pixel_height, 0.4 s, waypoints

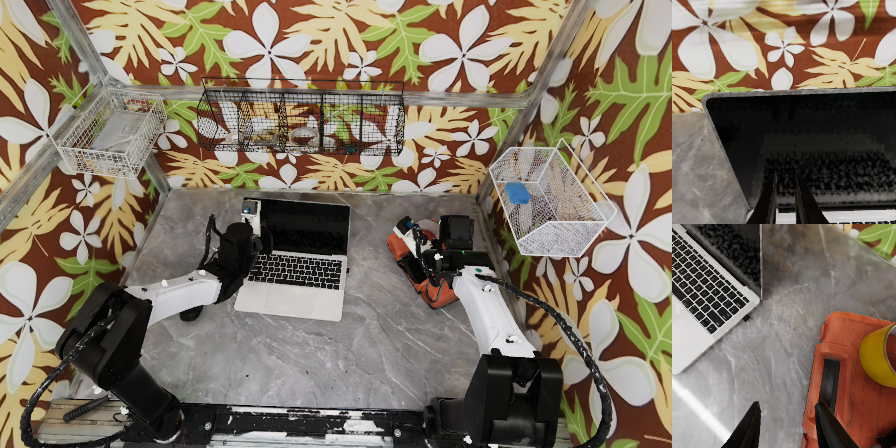R 182 718 445, -38 76 53, 79 -4 61, 40. L -202 716 558, 11 31 94, 99 2 -12, 16. Camera 888, 0 79 61, 100 0 0

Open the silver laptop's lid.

R422261179508535504501 L262211206518493497484
